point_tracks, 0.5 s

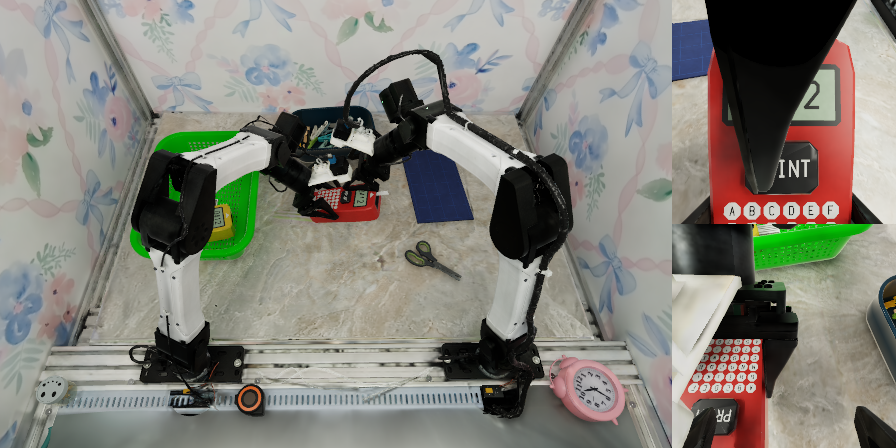R 35 -120 863, -67 31 67, 14 -84 53, 86. L -2 -50 883, 74 47 48, -15 82 -56, 71. Camera 842, 1 -53 -84
0: (392.8, 146.6, 0.782)
1: (348.6, 189.3, 0.835)
2: (354.2, 153.0, 0.891)
10: (293.4, 174.7, 0.825)
11: (332.1, 218.4, 0.857)
12: (338.1, 187.1, 0.908)

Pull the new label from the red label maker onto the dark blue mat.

0: (451.7, 161.2, 0.736)
1: (396.4, 194.5, 0.789)
2: (398.8, 166.9, 0.828)
10: (293.7, 173.3, 0.825)
11: (333.9, 214.5, 0.857)
12: (339.6, 186.7, 0.901)
